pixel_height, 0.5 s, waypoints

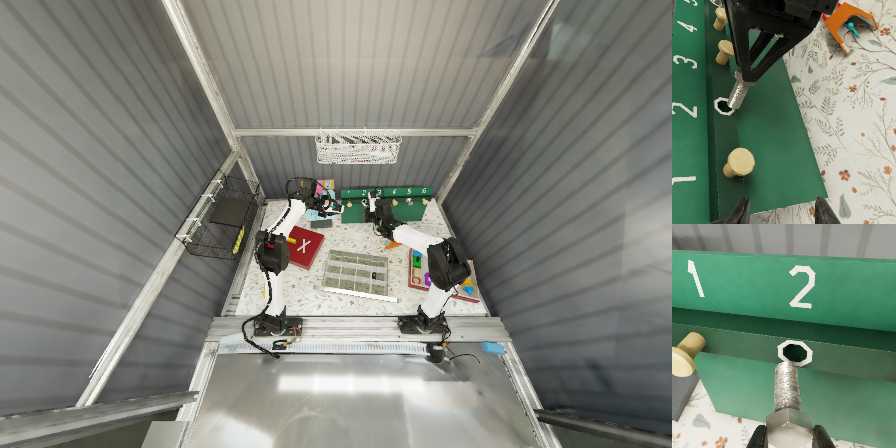R 150 708 646, -24 41 88, 97 4 25, 22. L 0 679 615, 81 55 22, -21 62 -75, 34. Camera 897, -1 79 61, 100 2 0

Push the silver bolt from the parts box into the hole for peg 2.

R368207195500499500478 L338210217500500500501
